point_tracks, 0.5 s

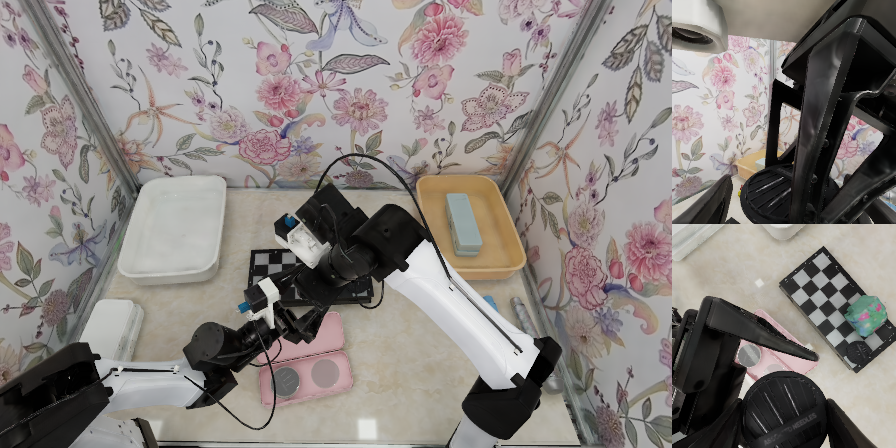R -37 100 685, -39 34 85, 60 -61 52, 60. L -40 110 695, 76 -65 8, 59 62 -52, 81. Camera 898, 1 -64 -77
0: (342.9, 263.7, 0.583)
1: (299.8, 297.7, 0.664)
2: (328.7, 266.4, 0.706)
10: (260.8, 331.8, 0.685)
11: (329.9, 307.0, 0.668)
12: (297.8, 266.7, 0.721)

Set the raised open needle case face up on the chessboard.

0: (344.1, 261.0, 0.577)
1: (302.1, 292.6, 0.661)
2: (326.9, 265.7, 0.697)
10: (260.7, 333.7, 0.689)
11: (329.6, 309.5, 0.672)
12: (297.3, 268.7, 0.725)
